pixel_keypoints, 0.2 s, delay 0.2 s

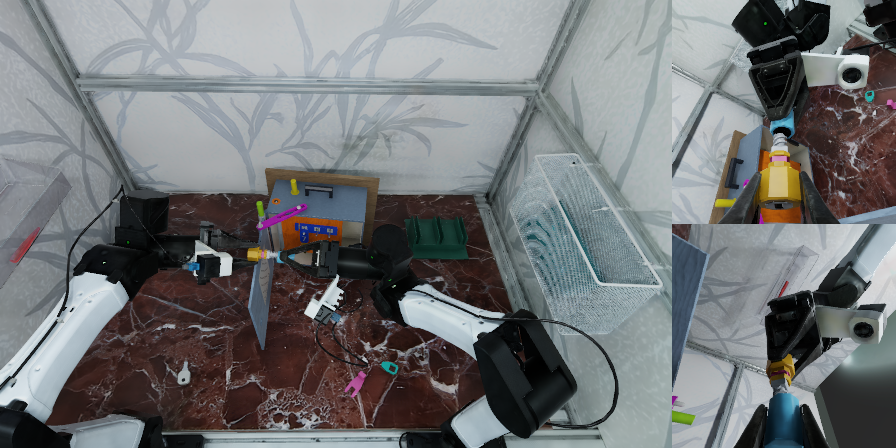R -89 60 704, -99 -10 -7, 9 -16 -98, 21. L -156 53 701, 94 5 33, -10 99 12, 27. Camera 902, 2 -65 -76

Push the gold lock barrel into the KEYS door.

R522559498458551484458549513 L344541497414552493415536498
